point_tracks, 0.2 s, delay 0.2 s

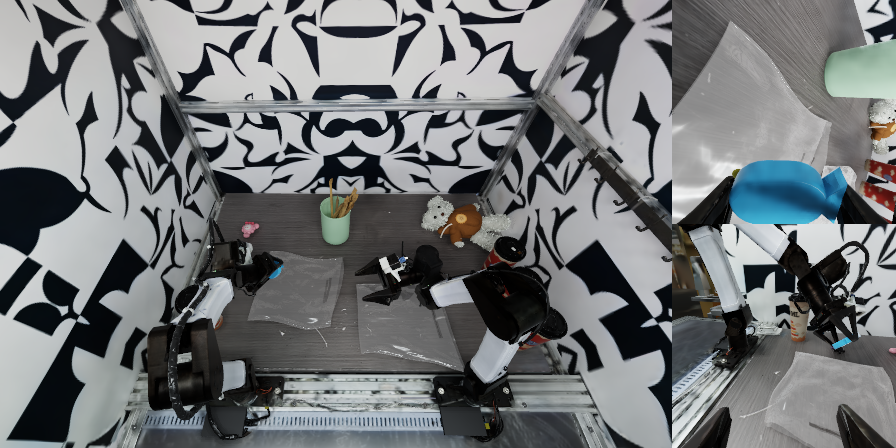R 75 169 785, -97 18 -14, -23 -77 60, 70. L -199 143 900, 47 0 88, 64 -68 -35, 65. Camera 895, 0 -62 -78
0: (403.9, 276.2, 0.802)
1: (367.9, 300.4, 0.758)
2: (358.5, 271.2, 0.812)
10: (244.4, 275.4, 0.794)
11: (280.9, 260.7, 0.885)
12: (265.5, 277.6, 0.914)

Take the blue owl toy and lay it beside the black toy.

0: (405.2, 277.5, 0.797)
1: (369.6, 302.6, 0.752)
2: (359.5, 273.0, 0.806)
10: (236.2, 265.0, 0.820)
11: (264.5, 262.3, 0.934)
12: (246.9, 277.0, 0.932)
